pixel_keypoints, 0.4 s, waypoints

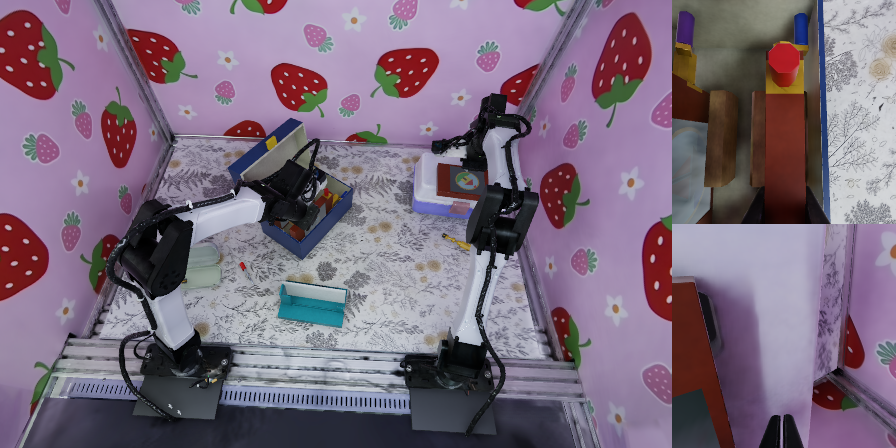R 375 -182 1041, 7 12 99, 15 -98 10, 3. L -69 -26 981, 33 10 94, 80 50 -33, 20. Camera 911, 1 -56 -83

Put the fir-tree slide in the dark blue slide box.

R644384500630413500631397500 L457478512478491514473485507
